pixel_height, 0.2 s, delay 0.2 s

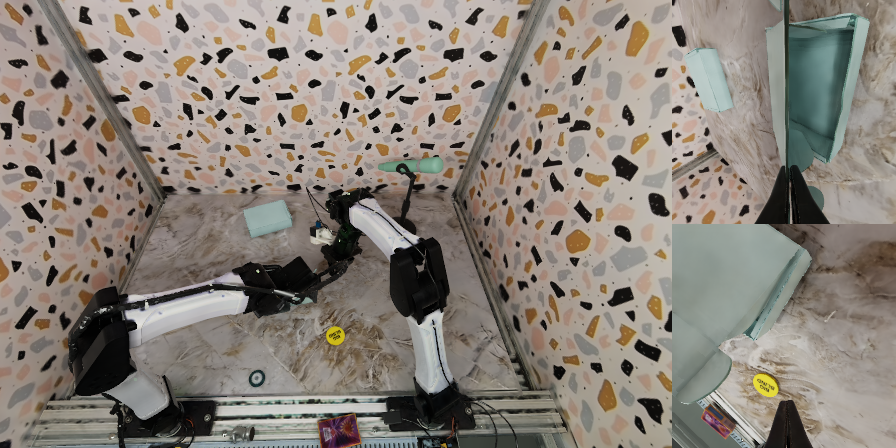R 2 737 465, -28 93 -23, 68 37 64, 0. L -152 724 409, -16 79 60, 18 62 -77, 1. Camera 858, 1 75 66, 100 -1 0

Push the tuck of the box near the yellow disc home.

R333274117493498501500 L274287135501500500499
